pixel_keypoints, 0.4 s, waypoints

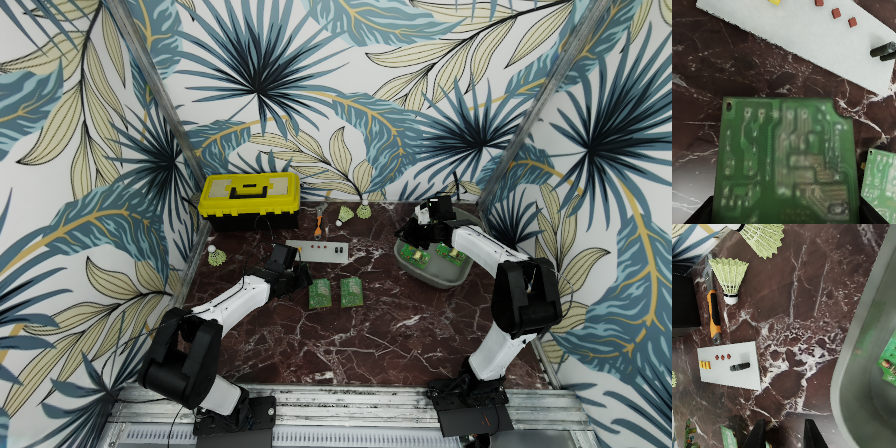R 215 39 936, -51 10 85, 76 52 39, 23. L -116 181 887, 24 19 95, 90 -42 -14, 72. Camera 887, 1 -63 -78

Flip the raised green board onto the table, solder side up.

R591494559572517566586528535 L441627516458609527442612514
